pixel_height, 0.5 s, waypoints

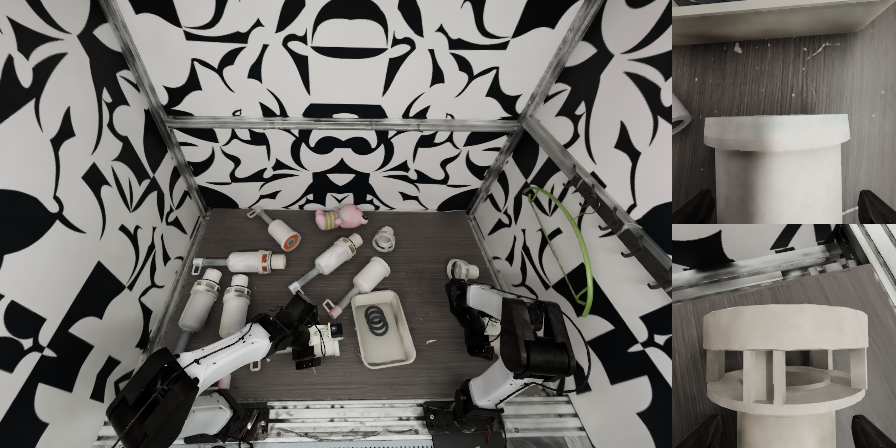R 489 870 286, 63 73 -26, -28 -10 -95, 79. L -20 849 272, 49 86 13, 11 8 -99, 87. Camera 900, 3 76 65, 100 -4 0

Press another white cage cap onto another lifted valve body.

R487343031500500500501 L319343041500498502501
